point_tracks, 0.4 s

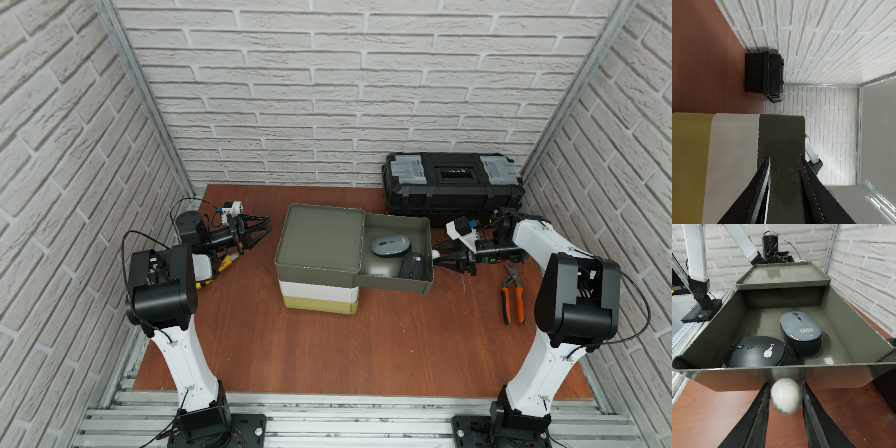R 250 79 849, -93 14 33, 12 -75 65, 29. L -186 3 898, 91 -31 28, 0 -66 -75, 30. Camera 880, 1 -64 -77
0: (487.8, 249.9, 0.810)
1: (436.7, 263.6, 0.833)
2: (435.2, 247.9, 0.865)
10: (220.0, 239.7, 0.865)
11: (264.0, 218.6, 0.879)
12: (267.0, 231.1, 0.917)

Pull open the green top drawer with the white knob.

0: (488.0, 249.9, 0.809)
1: (436.7, 261.4, 0.837)
2: (435.6, 249.8, 0.861)
10: (220.0, 239.7, 0.865)
11: (264.1, 218.7, 0.879)
12: (266.9, 231.1, 0.917)
